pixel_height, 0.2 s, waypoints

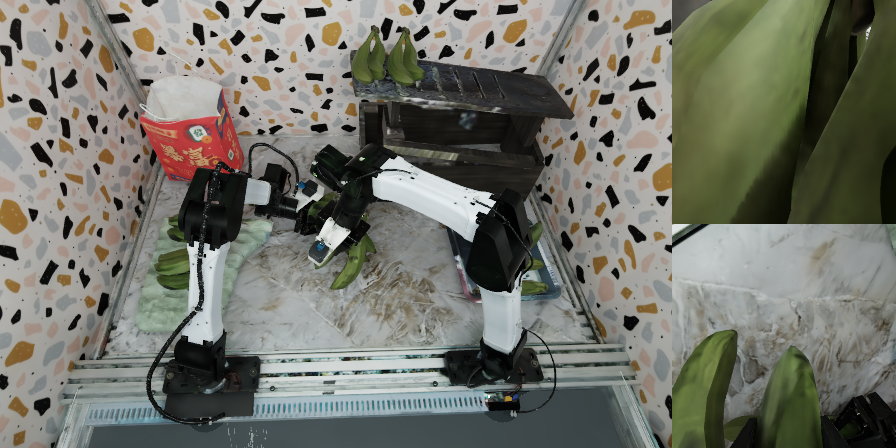R -11 692 408, -32 93 -16, -82 -19 54, 35. L -13 801 560, 97 21 -14, -13 -6 -99, 61. Camera 851, 0 83 56, 100 0 0

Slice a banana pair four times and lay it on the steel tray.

R334251162496500498493 L331219050499499500493
